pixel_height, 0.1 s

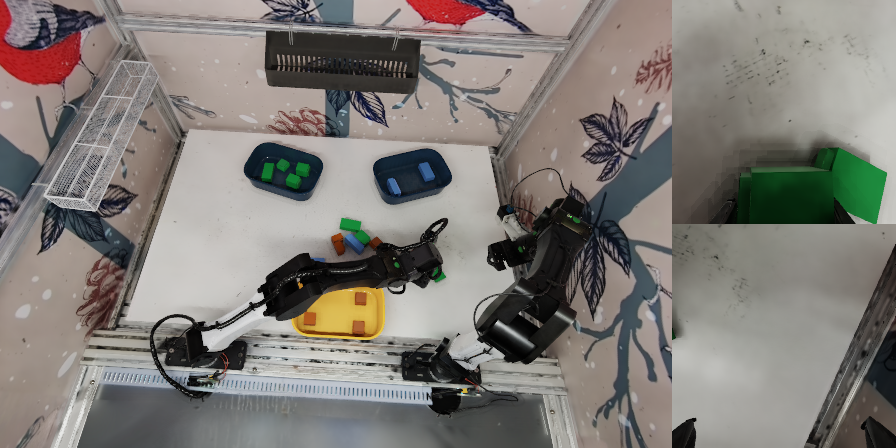R 469 833 365, -1 98 21, 96 -5 28, 90. L 276 952 377, 52 77 38, 76 -21 -62, 46. Camera 978, 2 88 48, 100 -2 0

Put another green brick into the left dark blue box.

R507256145500500500501 L424263057500499500455
